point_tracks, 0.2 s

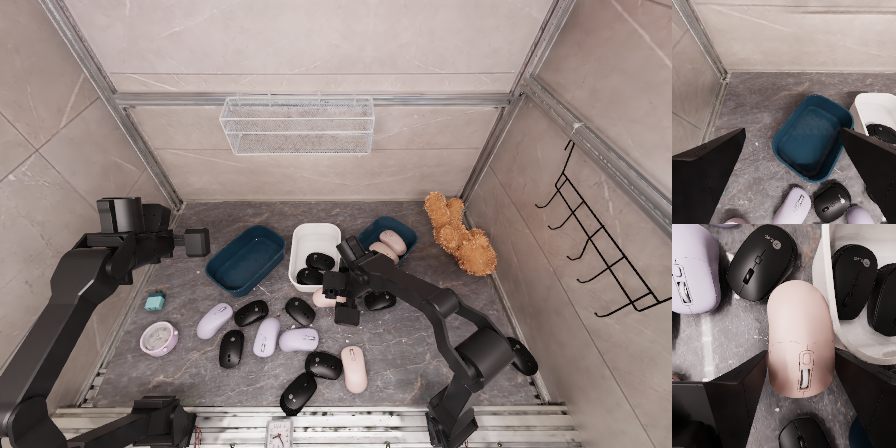R 9 210 795, -38 48 79, 9 -83 54, 54. L -366 30 655, 0 -15 99, 100 -1 0, 86. Camera 803, 0 -65 -76
0: (357.5, 284.0, 0.700)
1: (338.0, 309.4, 0.775)
2: (340.2, 284.3, 0.815)
10: (148.5, 248.6, 0.537)
11: (204.7, 236.3, 0.655)
12: (160.3, 236.6, 0.655)

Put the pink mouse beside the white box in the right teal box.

0: (357.9, 281.4, 0.689)
1: (338.3, 305.3, 0.767)
2: (340.1, 283.8, 0.801)
10: (148.4, 248.7, 0.537)
11: (204.7, 236.4, 0.655)
12: (160.4, 236.6, 0.656)
